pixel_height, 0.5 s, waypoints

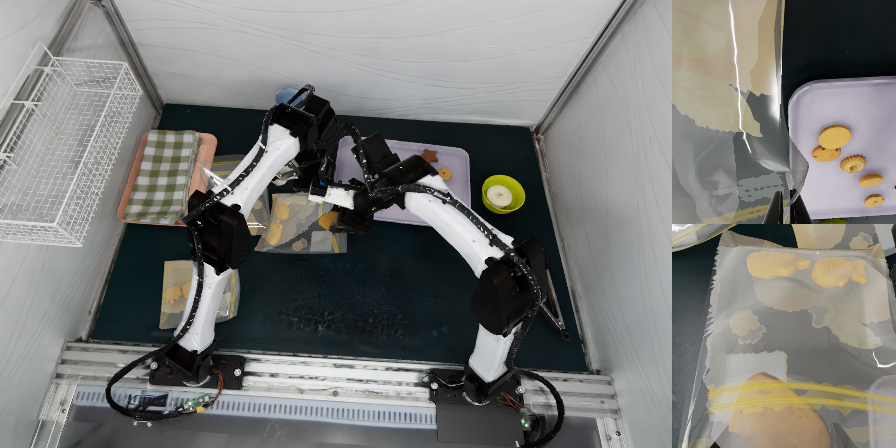R 16 783 424, -58 81 4, 12 4 99, 47. L -16 819 522, 27 96 -1, 17 -4 98, 4. Camera 961, 2 88 47, 100 -2 0

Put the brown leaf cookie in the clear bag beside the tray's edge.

R330223152497502497499 L322190141500500500496
